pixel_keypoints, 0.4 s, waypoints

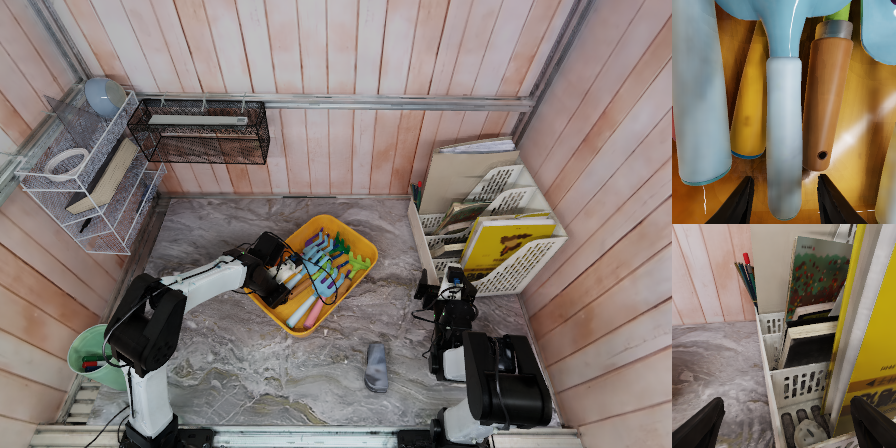R 277 133 912, 15 -68 71, 99 11 -10, 89. L -161 198 991, 20 44 87, 70 56 -44, 45. Camera 933, 0 -61 -79

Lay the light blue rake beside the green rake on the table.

L427590510448618512436598507
